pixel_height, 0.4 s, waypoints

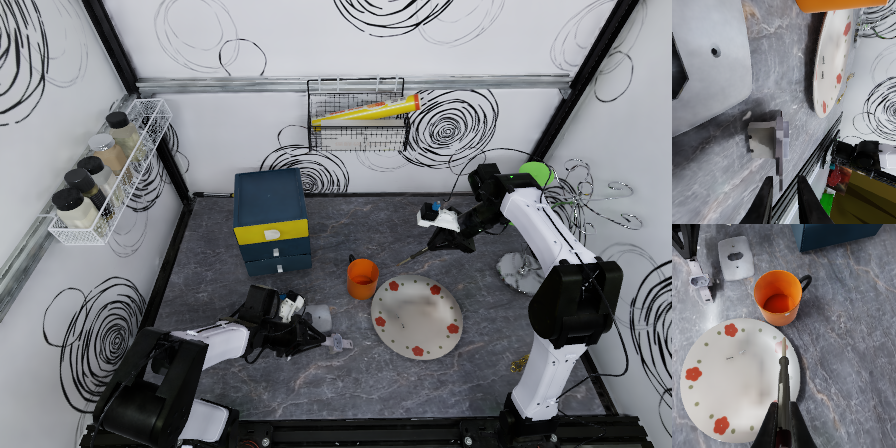R 242 678 503, -59 81 4, 7 0 100, 9. L -36 823 323, 83 54 9, 54 -84 8, 20. Camera 886, 1 77 64, 100 -1 0

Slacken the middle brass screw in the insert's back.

R433245208500500500491 L324340052500499501499
